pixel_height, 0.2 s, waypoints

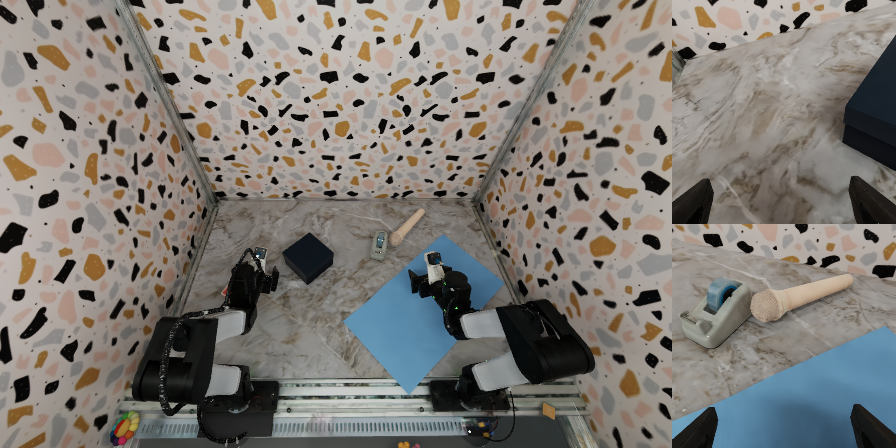R 296 801 474, -18 39 90, 97 -9 23, 86. L -239 792 477, -2 45 90, 97 21 -8, 87. Camera 882, 1 77 64, 100 -1 0

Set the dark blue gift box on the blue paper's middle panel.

R400269075488464497499 L266271076470539521499
